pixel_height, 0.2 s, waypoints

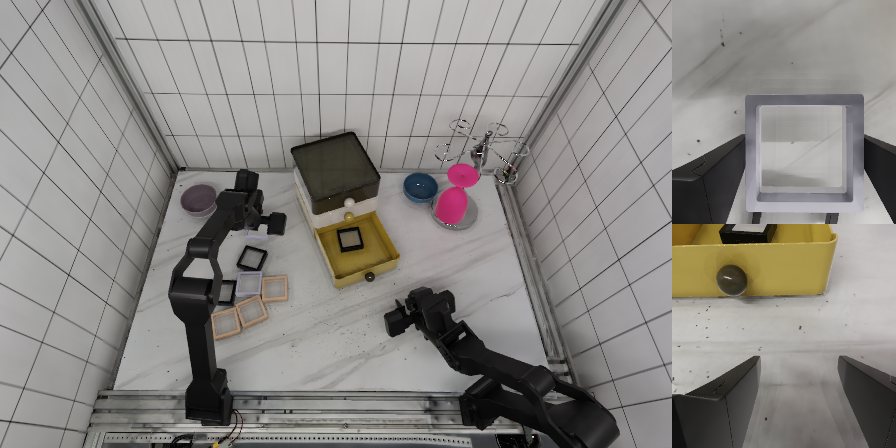R 193 944 366, -31 59 75, 93 2 37, 50. L -227 932 586, 3 94 33, 99 1 -12, 67. Camera 992, 0 84 54, 100 0 0

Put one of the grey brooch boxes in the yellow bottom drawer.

R407300048500500500501 L269232080501494499494
